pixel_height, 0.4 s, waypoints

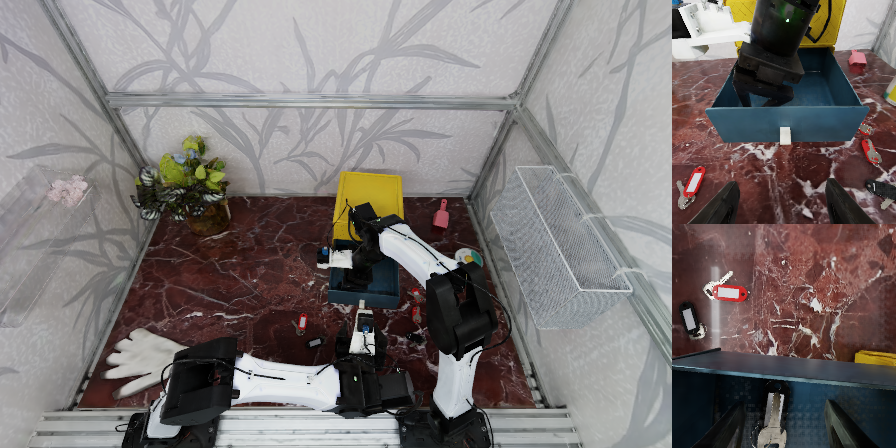R 37 788 448, -41 91 0, 0 0 100, 60. L 69 751 296, 7 35 93, 100 1 -8, 65. Camera 898, 1 78 63, 100 -1 0

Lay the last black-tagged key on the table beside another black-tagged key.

R344280102499500500496 L360328147500500500499
